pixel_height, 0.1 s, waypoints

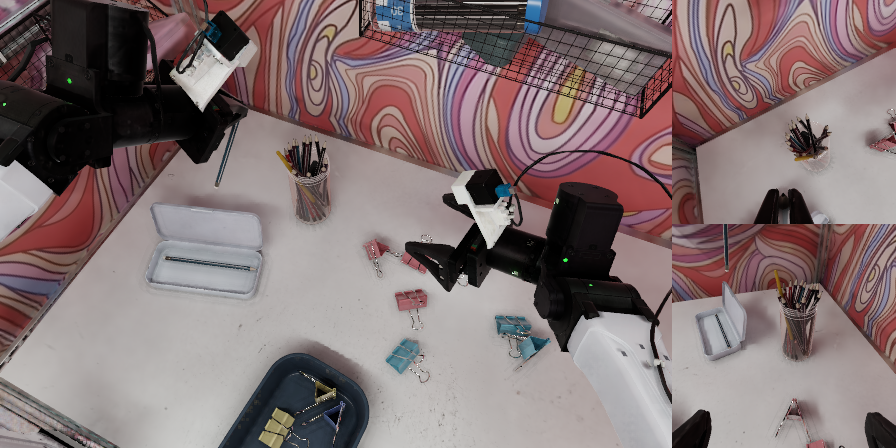R 136 507 313, -76 32 57, 61 2 79, 93. L -126 383 406, 50 56 66, 66 24 -71, 5. Camera 722, 0 85 53, 100 0 0

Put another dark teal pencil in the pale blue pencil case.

R435224216499500501501 L246158266488516542495
